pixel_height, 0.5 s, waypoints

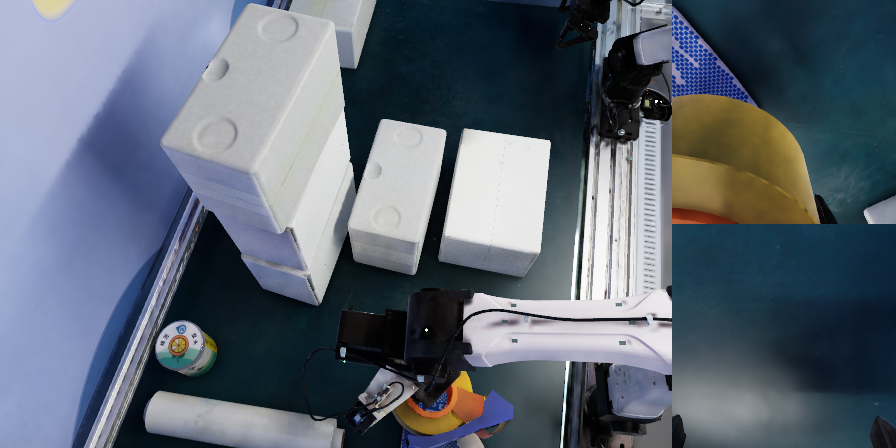R 390 809 821, -38 92 10, 26 1 97, 96. L 31 770 129, -8 100 0, -68 -5 73, 34. Camera 896, -9 90 43, 100 10 0

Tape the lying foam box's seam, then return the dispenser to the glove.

R568027086499499496501 L417397065500504490486
